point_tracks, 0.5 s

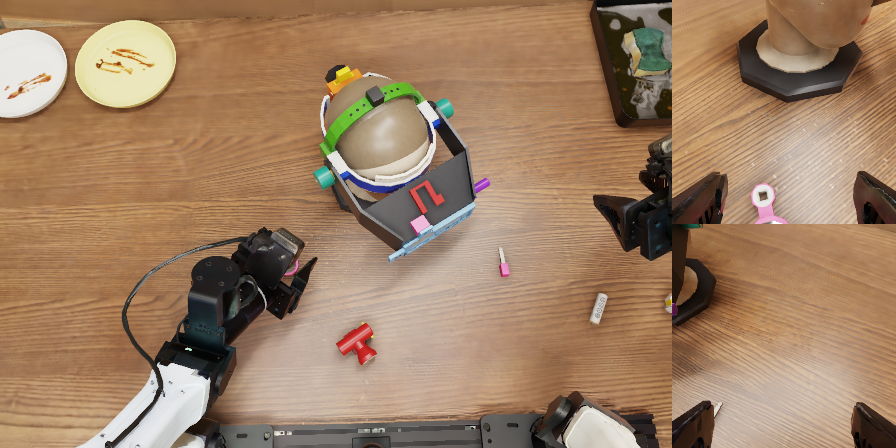R 363 -41 710, -33 -42 84, 89 -44 13, 65. L -64 43 840, 51 -53 68, 81 55 -18, 61. Camera 888, -3 -33 -94
0: (709.2, 232.9, 0.609)
1: (596.2, 205.9, 0.705)
2: (651.9, 176.6, 0.716)
10: (242.8, 302.9, 0.759)
11: (315.2, 268.1, 0.832)
12: (271.5, 237.3, 0.847)

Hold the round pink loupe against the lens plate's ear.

0: (709.2, 232.9, 0.609)
1: (596.0, 206.0, 0.705)
2: (651.9, 176.5, 0.716)
10: (239.7, 327.0, 0.764)
11: (302.3, 286.1, 0.851)
12: (255.0, 264.9, 0.864)
